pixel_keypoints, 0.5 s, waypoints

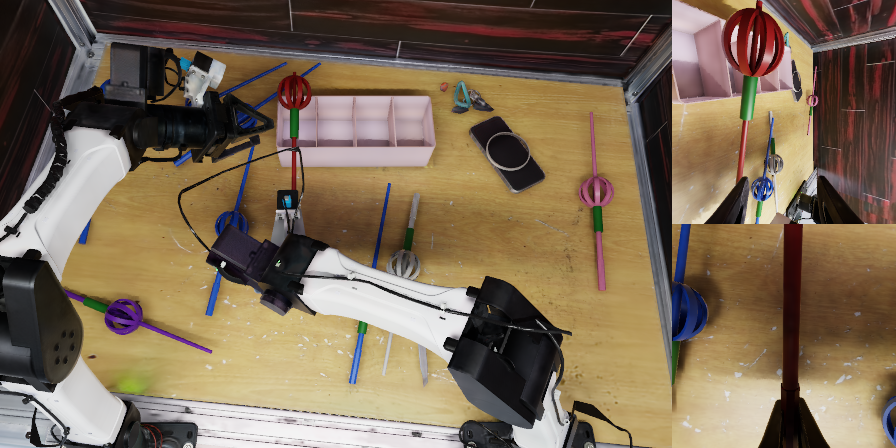R -68 59 812, -2 -10 100, 100 0 2, 11. L -116 -137 753, 83 -5 56, 52 -28 -80, 49. Camera 846, 2 -40 -92

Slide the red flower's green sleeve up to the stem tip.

R456595570454573560469573560 L342355500432346497413378502
